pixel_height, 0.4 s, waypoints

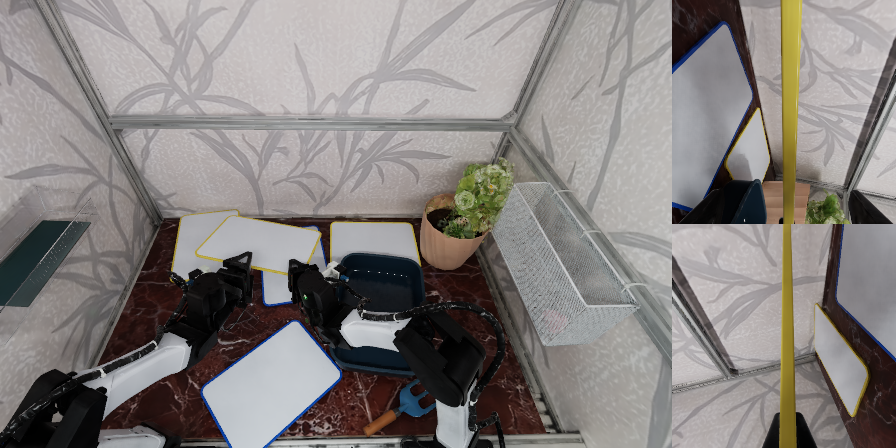R -97 706 522, -43 19 88, -6 97 -23, 5. L -208 695 502, 23 25 94, 6 -97 25, 70. Camera 888, 2 73 69, 100 -2 0

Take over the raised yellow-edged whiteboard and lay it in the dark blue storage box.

R293264181500500500495 L250263190502498500491
